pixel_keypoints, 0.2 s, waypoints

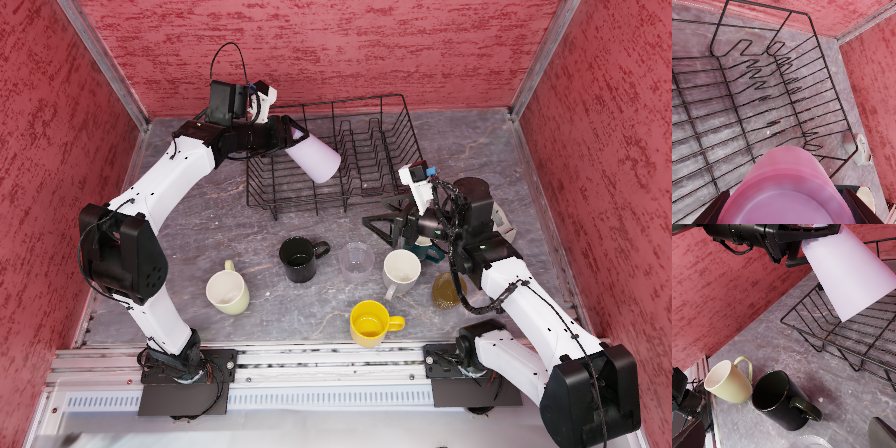R 85 -24 771, -89 -21 41, 46 -42 79, 94. L -93 -192 864, 68 -14 72, 71 -11 -69, 65. Camera 889, -2 -50 -87

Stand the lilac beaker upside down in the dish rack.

R597513498527526541558496532 L429355556464368602449366551
